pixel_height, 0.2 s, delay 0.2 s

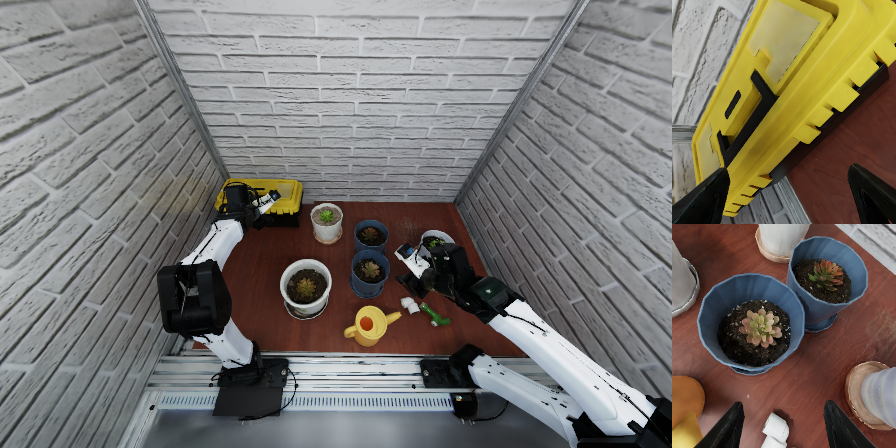R 223 604 298, -38 73 57, 71 -16 68, 61. L -288 598 562, -1 60 80, 58 65 -48, 80. Camera 802, 1 78 63, 100 -1 0

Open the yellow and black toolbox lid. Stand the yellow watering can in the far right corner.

R377294188454428480499 L255199221466549548499
